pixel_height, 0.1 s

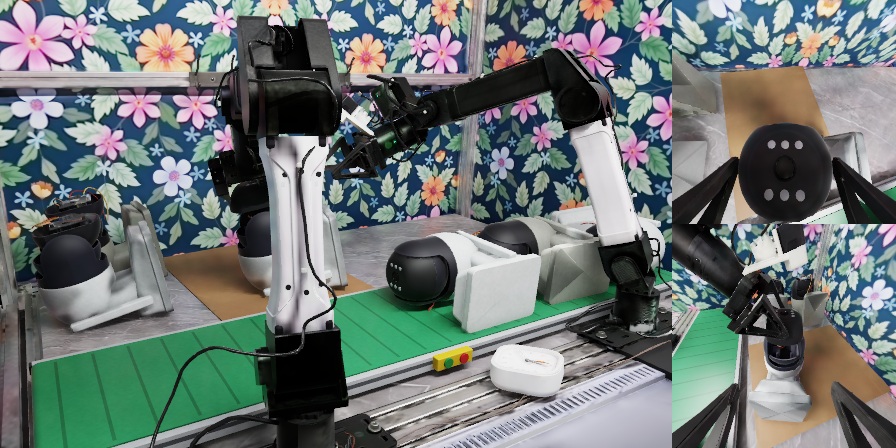R -6 181 1025, -87 40 -27, -29 1 96, 95. L -146 210 974, -9 70 71, 94 -18 30, 93. Camera 411, 0 27 96, 100 -1 0

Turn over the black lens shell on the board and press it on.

R332169230500500500501 L256193193501500500489
